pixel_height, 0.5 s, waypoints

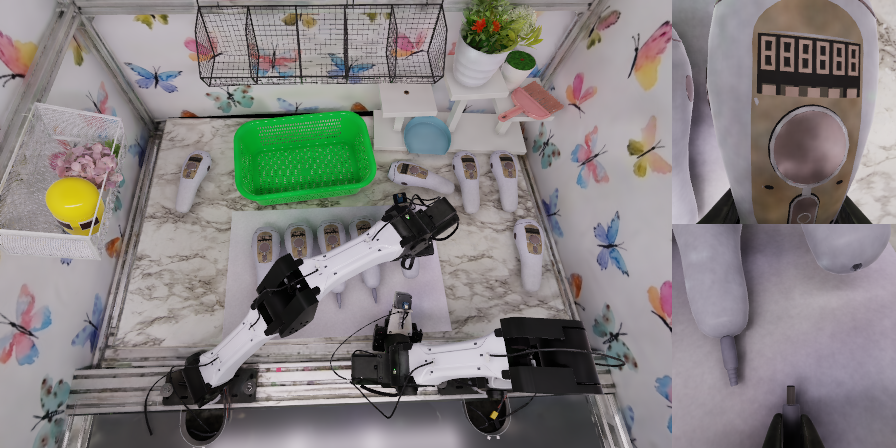R 151 867 178, 6 66 75, 99 2 -10, 9. L 189 808 337, 19 94 29, 97 -23 9, 53. Camera 894, 1 90 44, 100 -2 0

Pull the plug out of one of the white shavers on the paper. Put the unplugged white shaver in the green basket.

R396321018494505497491 L407222165515495489460
